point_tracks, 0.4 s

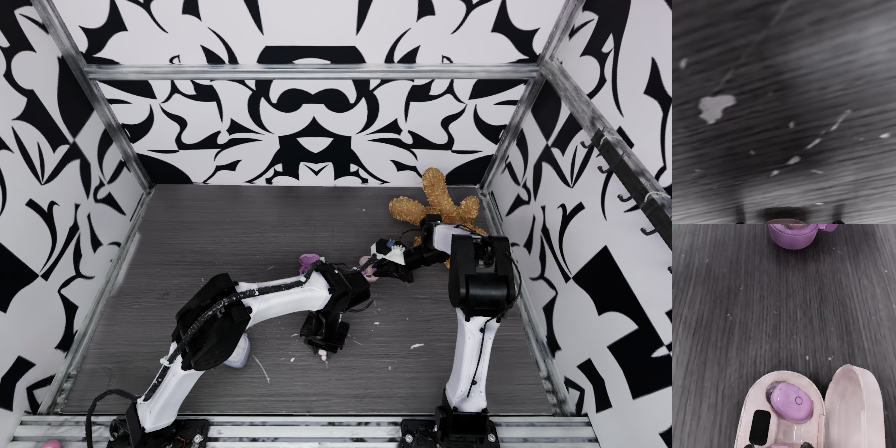R 113 127 990, -81 35 47, -1 -81 58, 19. L -31 307 871, -7 79 61, 95 24 -20, 35. Camera 891, 1 -62 -78
0: (417.4, 257.2, 0.934)
1: (377.8, 276.8, 0.978)
2: (376.7, 264.1, 1.001)
10: (326.2, 319.6, 0.798)
11: (334.2, 354.5, 0.866)
12: (312.7, 347.5, 0.877)

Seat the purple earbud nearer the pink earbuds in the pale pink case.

0: (416.0, 256.9, 0.936)
1: (376.7, 275.8, 0.983)
2: (375.7, 264.0, 1.003)
10: (326.0, 319.2, 0.799)
11: (334.1, 354.1, 0.866)
12: (312.5, 347.1, 0.877)
